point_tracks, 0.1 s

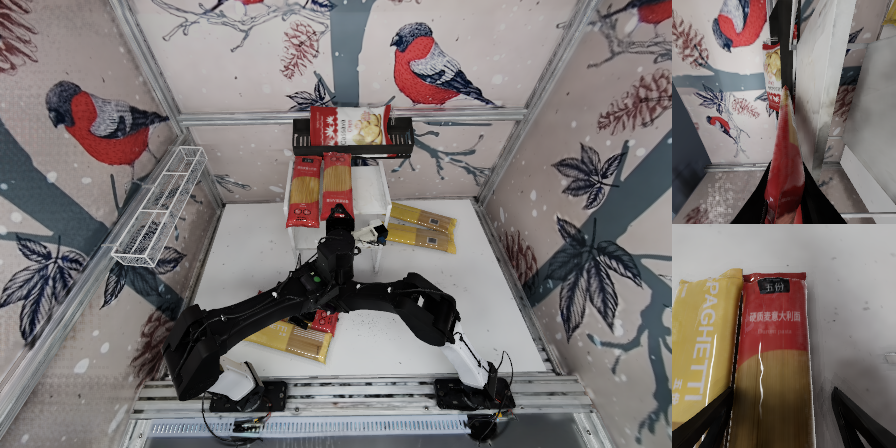R -131 272 905, -58 38 72, 25 -76 60, 94. L 9 -34 718, 0 -77 64, -1 64 77, 23. Camera 900, -1 -64 -77
0: (315.1, 300.4, 0.818)
1: (289.9, 323.9, 0.870)
2: (301.8, 291.4, 0.939)
10: (340.3, 248.9, 0.641)
11: (339.5, 216.4, 0.735)
12: (339.8, 205.3, 0.702)

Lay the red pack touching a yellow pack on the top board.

0: (314.7, 303.5, 0.833)
1: (290.6, 327.1, 0.885)
2: (302.1, 295.0, 0.954)
10: (338.7, 251.4, 0.653)
11: (337.4, 216.1, 0.737)
12: (337.4, 211.1, 0.722)
